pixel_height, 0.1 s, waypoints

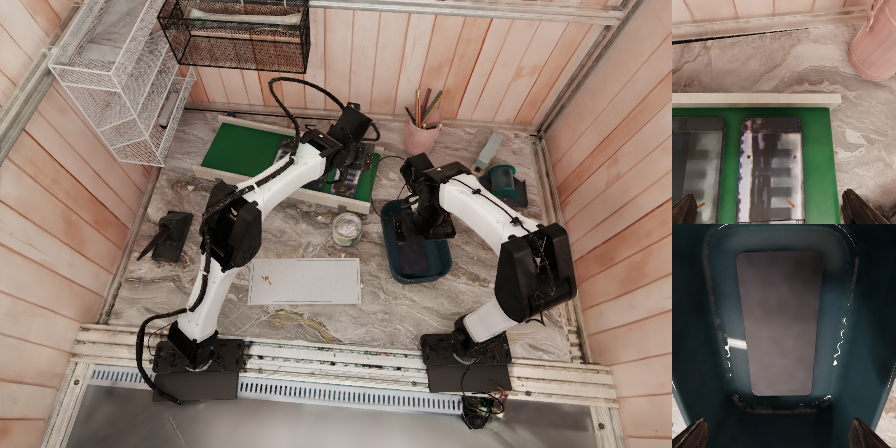R 203 844 403, 0 100 -1, 100 0 9, 86. L 37 803 626, 18 77 61, 97 -3 -26, 87. Camera 942, 0 89 46, 100 0 0

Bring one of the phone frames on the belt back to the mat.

R419238098500500500501 L348161111497499503501
